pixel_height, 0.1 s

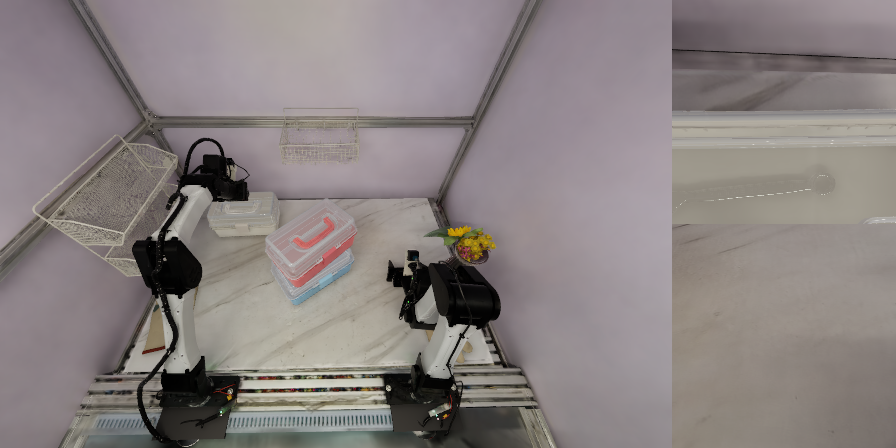R 256 769 438, -1 35 94, 100 0 1, 91. L -368 619 653, -1 76 64, 100 -2 4, 60. Camera 801, 1 77 63, 100 -1 0

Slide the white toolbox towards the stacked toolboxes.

R402264033500499500501 L238200159489498502499
